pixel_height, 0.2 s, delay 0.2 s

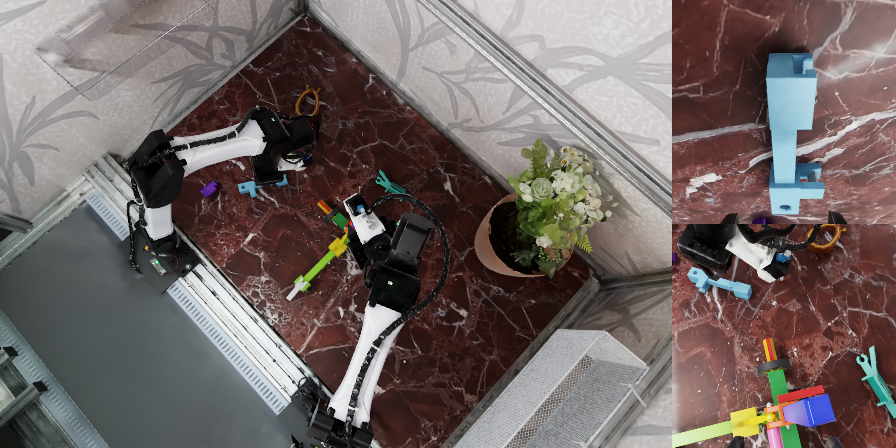R 49 898 195, -36 69 63, 86 -3 52, 36. L -188 1096 368, -24 97 -5, 24 0 -97, 40. Camera 1166, 0 98 21, 100 0 0

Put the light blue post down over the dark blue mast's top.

R360224268500500500501 L263177066499500501501
